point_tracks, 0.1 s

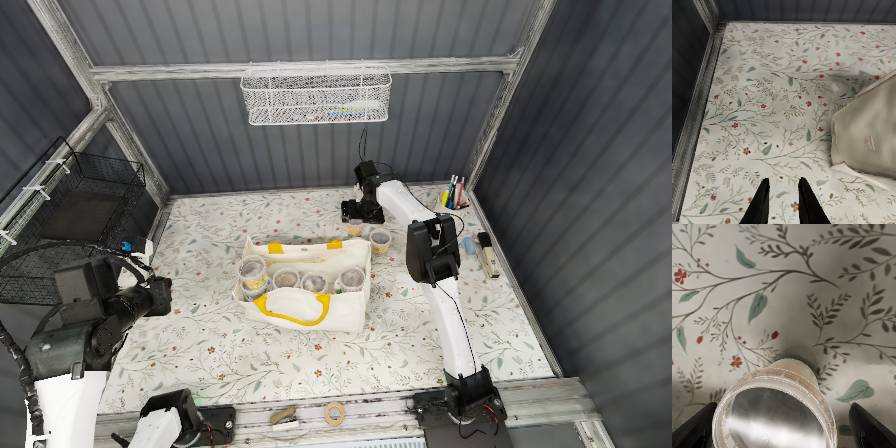R 70 -12 1015, -23 37 90, 97 4 24, 85. L -361 125 636, -5 -15 99, 100 -6 4, 21. Camera 825, -1 -65 -76
0: (368.9, 204.7, 0.908)
1: (341.7, 219.7, 1.003)
2: (372.0, 221.0, 1.028)
10: (125.4, 308.4, 0.518)
11: (172.0, 283.5, 0.637)
12: (151.9, 284.8, 0.636)

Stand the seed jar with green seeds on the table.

0: (368.9, 204.6, 0.906)
1: (341.5, 219.6, 1.002)
2: (372.0, 220.8, 1.027)
10: (125.5, 308.4, 0.518)
11: (172.1, 283.5, 0.637)
12: (151.8, 284.9, 0.636)
